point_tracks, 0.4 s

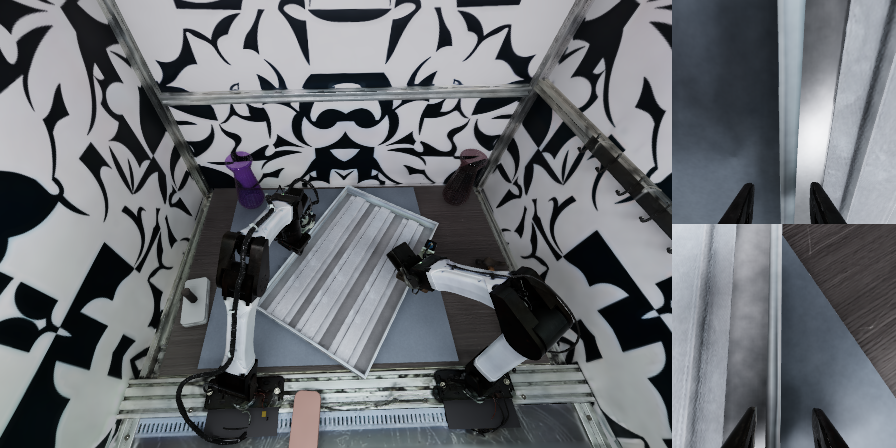R 262 164 932, 29 11 95, 86 41 -31, 35. L -140 89 979, -1 59 81, 86 42 -30, 34. Camera 880, 0 -60 -80
0: (415.1, 276.3, 0.818)
1: (408.2, 270.3, 0.940)
2: (423.9, 278.0, 0.923)
10: (291.4, 229.8, 0.883)
11: (302.0, 253.4, 0.971)
12: (289.2, 246.4, 0.988)

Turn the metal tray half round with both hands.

0: (414.5, 275.8, 0.818)
1: (412.3, 272.1, 0.935)
2: (418.0, 275.0, 0.929)
10: (291.4, 229.6, 0.882)
11: (297.9, 251.0, 0.976)
12: (293.1, 248.4, 0.981)
